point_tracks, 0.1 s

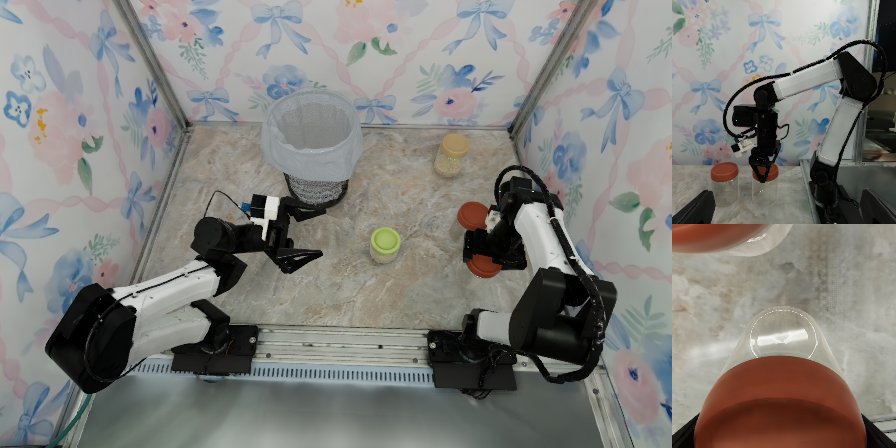R 363 92 852, 1 52 85, 97 20 -13, 88. L -36 14 663, 96 -10 -26, -5 84 -53, 92. Camera 884, -1 -52 -85
0: (504.5, 237.6, 0.750)
1: (462.1, 256.9, 0.859)
2: (507.6, 266.6, 0.845)
10: (260.0, 237.2, 0.693)
11: (314.6, 258.0, 0.633)
12: (319.6, 207.4, 0.693)

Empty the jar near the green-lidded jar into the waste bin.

0: (504.5, 237.7, 0.749)
1: (469.5, 258.9, 0.856)
2: (499.7, 265.5, 0.846)
10: (260.0, 237.2, 0.694)
11: (314.6, 258.3, 0.633)
12: (319.6, 207.1, 0.693)
